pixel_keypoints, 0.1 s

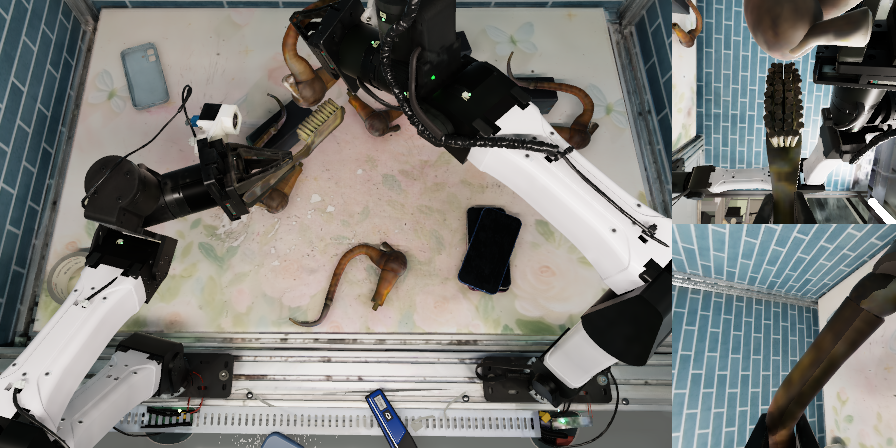R -40 -242 591, -71 -51 49, 39 31 87, 17. L -64 -75 597, 96 -29 0, -12 -42 -90, 14. Camera 843, -1 -34 -94

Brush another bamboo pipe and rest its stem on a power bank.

R541254504464197517471214492 L355450500446403511450416490
